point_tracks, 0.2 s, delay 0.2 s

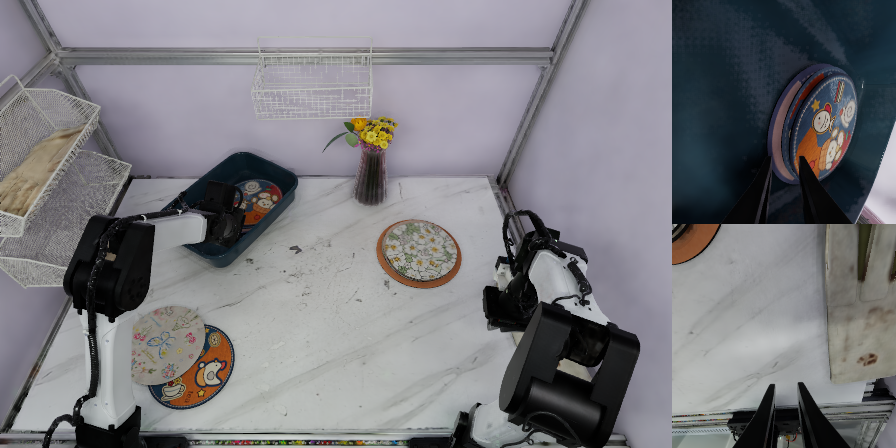R 324 205 787, -5 64 77, 99 16 -7, 21. L -268 6 1038, 0 3 100, 27 -96 3, 25. Camera 824, 0 -64 -76
0: (521.5, 296.1, 0.694)
1: (486.6, 323.7, 0.788)
2: (507.0, 327.2, 0.785)
10: (222.3, 225.4, 0.918)
11: (237.6, 218.2, 1.039)
12: (232.9, 234.6, 1.038)

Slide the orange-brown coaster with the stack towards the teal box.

0: (521.4, 296.2, 0.694)
1: (486.3, 323.7, 0.788)
2: (507.1, 327.3, 0.786)
10: (214.3, 212.9, 0.880)
11: (229.7, 206.4, 1.000)
12: (224.8, 223.5, 0.999)
